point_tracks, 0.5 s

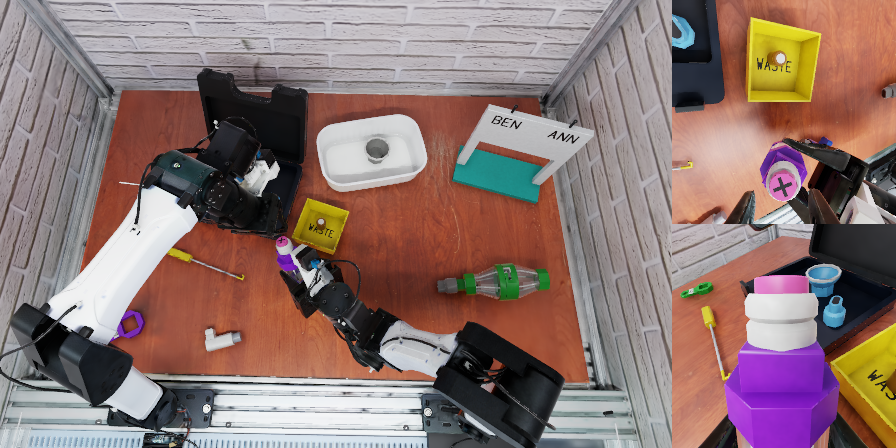R -82 89 834, -66 -49 57, 74 -58 36, 46. L -115 4 760, 40 30 87, 90 4 -43, 34. Camera 911, 1 -34 -94
0: (334.4, 303.5, 0.765)
1: (282.5, 278.2, 0.822)
2: (307.7, 258.1, 0.846)
10: (233.5, 204.2, 0.655)
11: (285.9, 227.1, 0.748)
12: (261.5, 225.7, 0.771)

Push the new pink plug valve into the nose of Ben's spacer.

0: (334.5, 303.5, 0.766)
1: (291.3, 271.2, 0.831)
2: (299.2, 264.9, 0.838)
10: (233.0, 203.5, 0.654)
11: (285.1, 226.4, 0.746)
12: (262.7, 225.1, 0.768)
